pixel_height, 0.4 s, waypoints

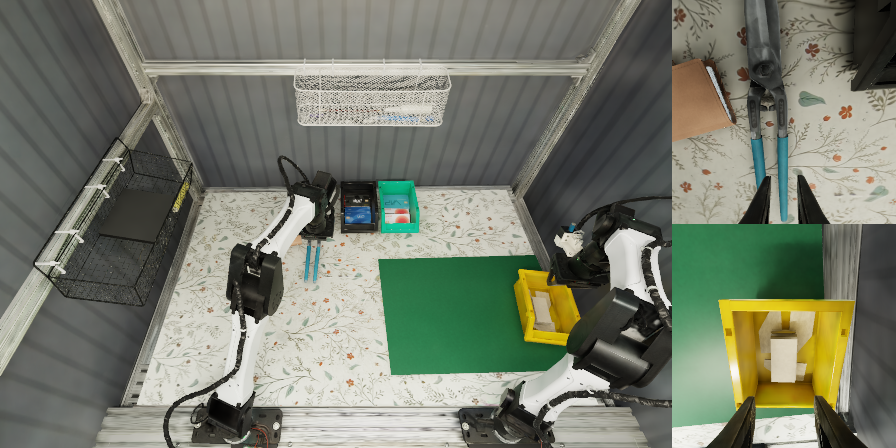R 540 756 397, 1 99 10, 99 0 -13, 40. L -73 813 585, 0 97 23, 100 2 -8, 21. Camera 900, -2 79 61, 100 2 0

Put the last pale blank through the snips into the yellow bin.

done
